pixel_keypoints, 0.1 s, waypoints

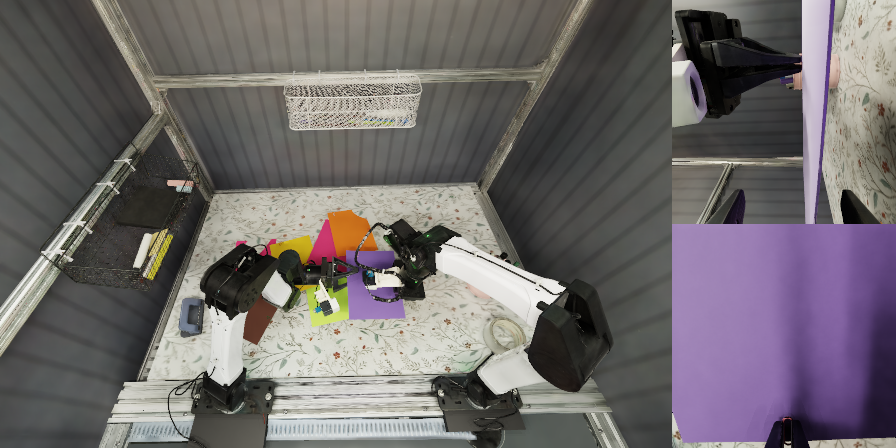R 172 188 734, -12 61 78, 2 -78 62, 6. L 50 146 773, 100 -1 -5, 4 60 80, 57. Camera 821, -3 -62 -79

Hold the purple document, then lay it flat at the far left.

R577571500563606504562598497 L477577513517586521518564516
